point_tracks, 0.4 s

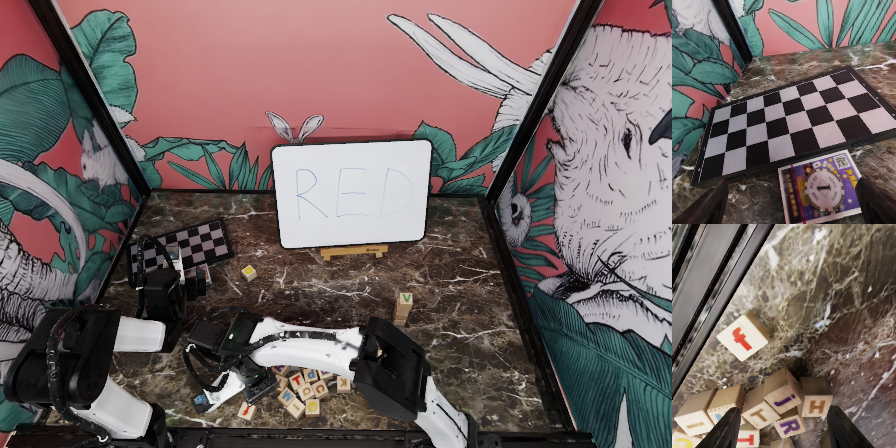R -175 335 780, -10 61 78, -59 -67 45, 58. L -409 123 939, -30 -42 86, 94 -1 33, 93. Camera 893, 2 -64 -77
0: (249.4, 363.6, 0.686)
1: (263.3, 397.6, 0.763)
2: (245.2, 365.7, 0.798)
10: (173.0, 299.8, 0.837)
11: (200.0, 270.7, 0.958)
12: (152.1, 273.1, 0.921)

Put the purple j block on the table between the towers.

0: (249.3, 366.9, 0.696)
1: (265.0, 400.5, 0.772)
2: (247.0, 368.7, 0.809)
10: (173.0, 299.8, 0.837)
11: (200.1, 270.7, 0.958)
12: (152.1, 273.1, 0.921)
